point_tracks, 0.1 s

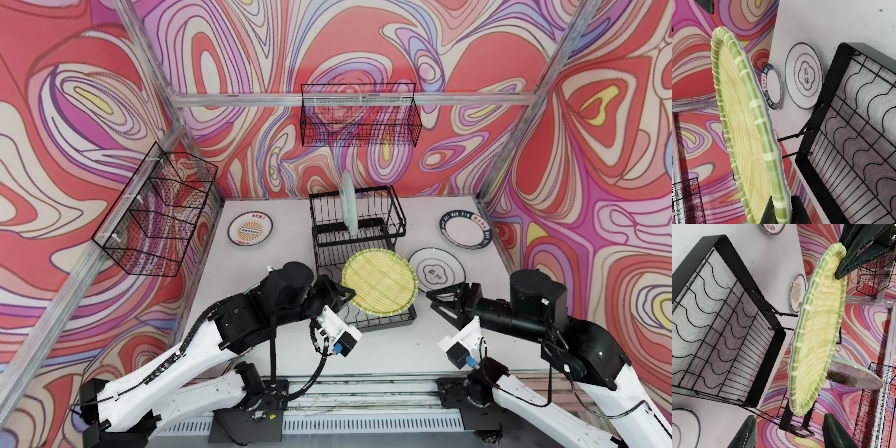R 212 165 591, -76 -6 65, -40 -74 -54, 35. L 30 160 622, 79 -1 62, -41 74 53, 5. Camera 877, -1 -63 -77
0: (498.7, 316.4, 0.514)
1: (437.4, 308.3, 0.606)
2: (432.1, 293.2, 0.576)
10: (303.8, 304.9, 0.548)
11: (347.1, 298.4, 0.628)
12: (351.9, 291.6, 0.615)

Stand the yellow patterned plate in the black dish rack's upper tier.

0: (497.4, 315.3, 0.516)
1: (436.1, 307.7, 0.607)
2: (431.0, 292.3, 0.577)
10: (303.7, 304.9, 0.548)
11: (347.6, 297.7, 0.627)
12: (351.4, 292.3, 0.616)
